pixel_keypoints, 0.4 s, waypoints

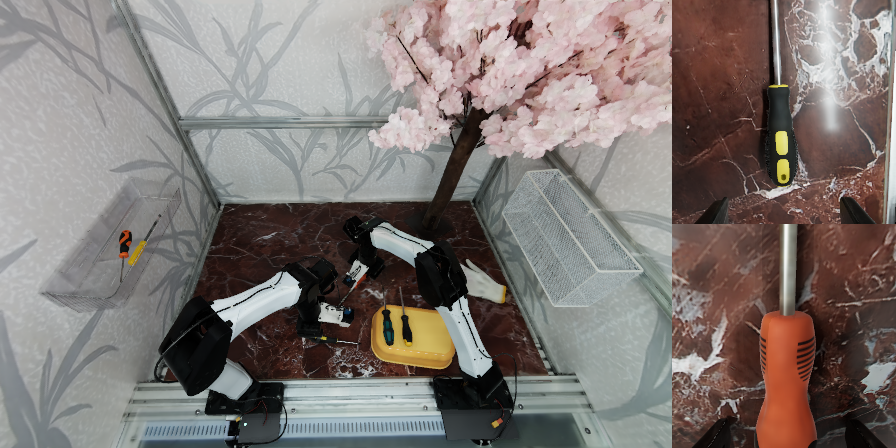R 105 175 989, 1 65 76, -77 -48 42, 65. L -54 303 797, 16 74 65, -10 67 -73, 60. Camera 886, 0 -64 -77

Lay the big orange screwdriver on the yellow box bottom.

R532544501537580506523566496 L472622500479674504484638496
